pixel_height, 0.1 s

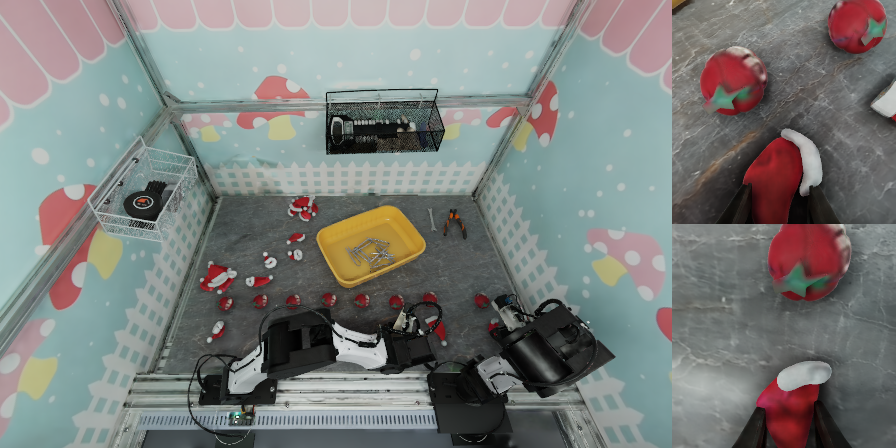R 490 869 272, -11 89 45, 96 -2 27, 29. L 191 870 280, 29 72 63, 91 -1 -41, 34. Camera 884, 0 78 63, 100 0 0

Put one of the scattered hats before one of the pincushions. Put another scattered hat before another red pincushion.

R495331015504499503496 L398330013500500501497
